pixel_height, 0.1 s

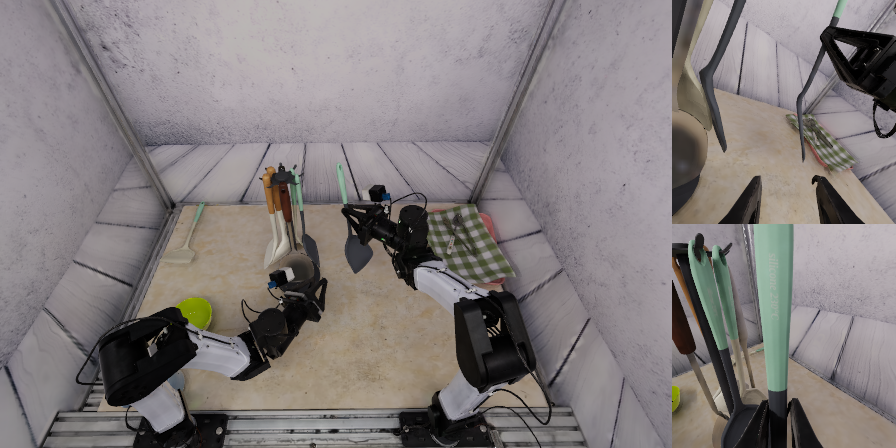R 31 598 582, -79 -1 62, 62 6 79, 11. L -50 715 440, 49 -1 87, 73 -55 -42, 37. Camera 891, 0 74 67, 100 0 0

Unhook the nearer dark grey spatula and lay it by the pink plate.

R357212263483510491495 L312286176502492511501
